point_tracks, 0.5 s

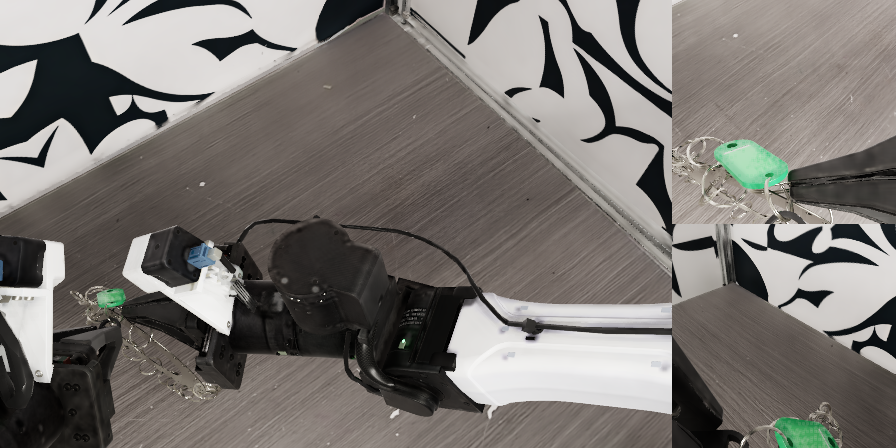R -161 72 561, -97 -1 24, 13 -86 50, 2. L -185 92 529, 21 -33 92, 98 3 -21, 17. Camera 753, 0 -50 -86
0: (278.9, 317.6, 0.532)
1: (136.7, 323.3, 0.556)
2: (144.0, 299.1, 0.566)
10: (-6.9, 437.7, 0.418)
11: (118.7, 344.3, 0.525)
12: (75.9, 341.1, 0.533)

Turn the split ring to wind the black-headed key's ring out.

0: (279.8, 318.7, 0.533)
1: (138.5, 323.0, 0.558)
2: (145.3, 300.7, 0.567)
10: (-3.0, 438.2, 0.421)
11: (112.5, 346.7, 0.530)
12: (88.6, 345.0, 0.535)
